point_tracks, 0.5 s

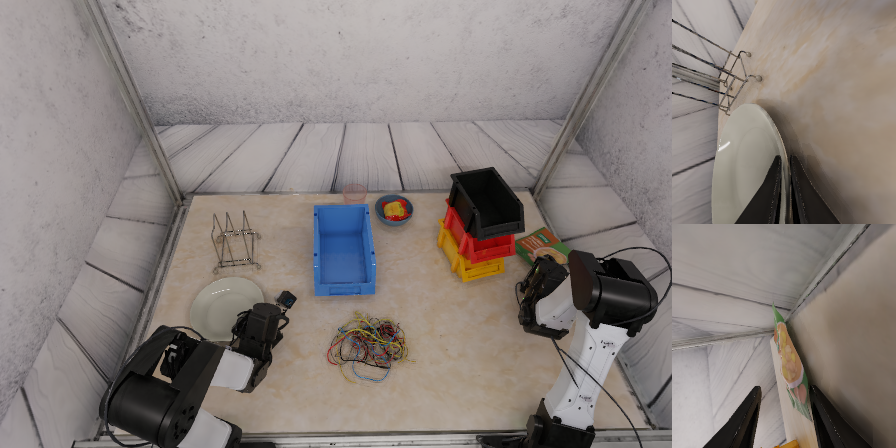R 558 112 1013, 51 -40 76, -18 81 55, 51. L -192 227 925, -20 -21 96, 70 65 29, 8. Camera 867, 0 -66 -75
0: (539.5, 289.9, 0.922)
1: (550.7, 255.8, 0.994)
2: (537.8, 275.6, 1.033)
10: (257.6, 341.5, 0.810)
11: (261.7, 320.0, 0.929)
12: (253.2, 313.4, 0.921)

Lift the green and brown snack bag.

0: (539.7, 286.3, 0.934)
1: (548.9, 252.8, 1.009)
2: (536.7, 273.5, 1.047)
10: (257.6, 341.5, 0.810)
11: (260.5, 319.1, 0.928)
12: (254.3, 314.3, 0.922)
